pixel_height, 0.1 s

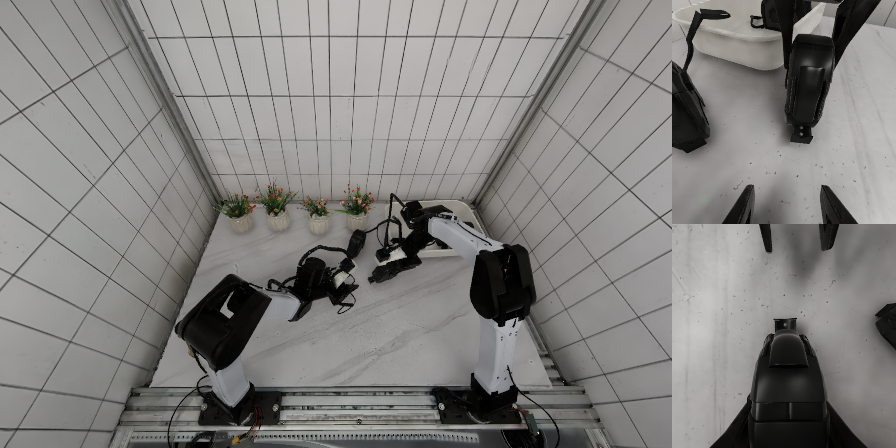R 184 722 427, -43 89 -12, -38 -6 92, 43. L 50 743 382, 77 47 43, 48 0 -87, 43. Camera 796, 0 76 65, 100 0 0

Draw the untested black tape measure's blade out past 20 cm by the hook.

R391269070495500501486 L355289024498513500499
